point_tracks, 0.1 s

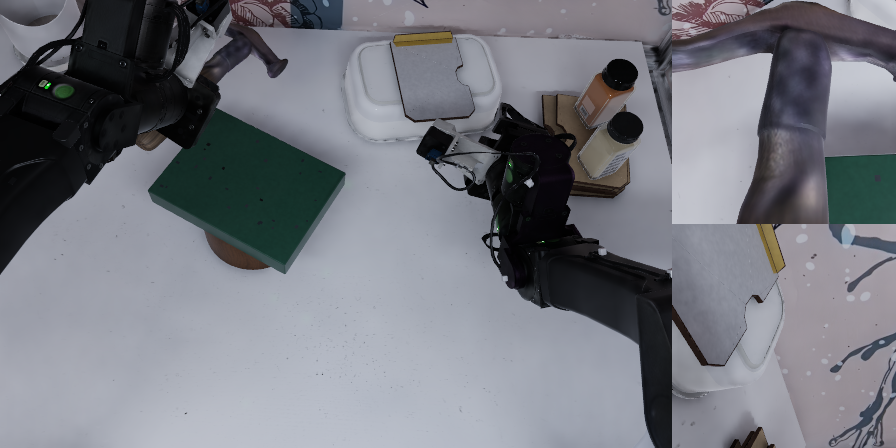R 210 -126 852, 0 -71 70, 31 -67 -68, 49. L -159 -151 727, 17 -28 95, 84 54 1, 31. Camera 833, 4 -45 -89
0: (513.9, 190.0, 0.767)
1: (484.4, 147.4, 0.875)
2: (509.7, 107.1, 0.828)
10: (145.3, 99.5, 0.614)
11: (212.6, 101.2, 0.728)
12: (174.1, 76.4, 0.727)

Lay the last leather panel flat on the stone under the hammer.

0: (501.2, 193.1, 0.777)
1: (471.3, 143.0, 0.877)
2: (487.6, 106.5, 0.829)
10: (145.1, 99.5, 0.614)
11: (200.9, 93.9, 0.727)
12: (185.4, 83.9, 0.727)
